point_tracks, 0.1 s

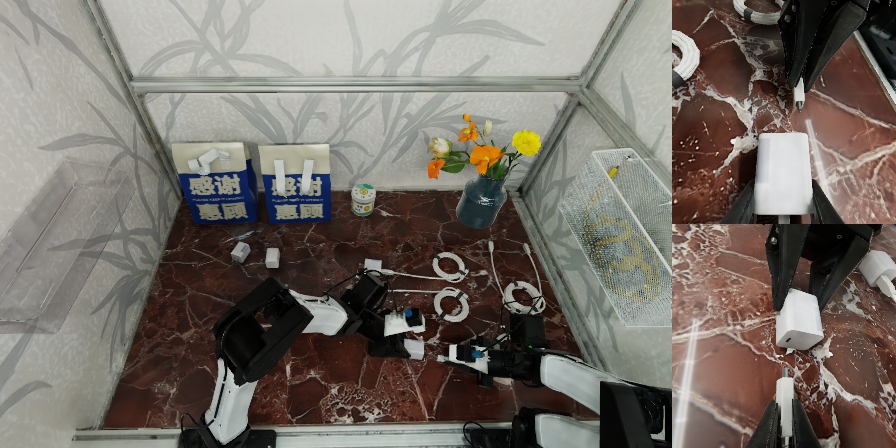R 266 318 843, -78 15 60, 15 -89 43, 11. L 165 296 862, 77 54 33, -13 64 -76, 35. Camera 875, 1 -63 -77
0: (503.7, 363.6, 0.770)
1: (449.1, 366.6, 0.836)
2: (449.4, 352.5, 0.849)
10: (367.8, 324.7, 0.822)
11: (405.2, 357.8, 0.841)
12: (404.7, 337.2, 0.883)

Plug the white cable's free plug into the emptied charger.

0: (502.3, 361.3, 0.775)
1: (447.7, 362.3, 0.840)
2: (447.8, 353.4, 0.849)
10: (367.8, 324.7, 0.822)
11: (405.0, 351.0, 0.854)
12: (404.9, 343.5, 0.869)
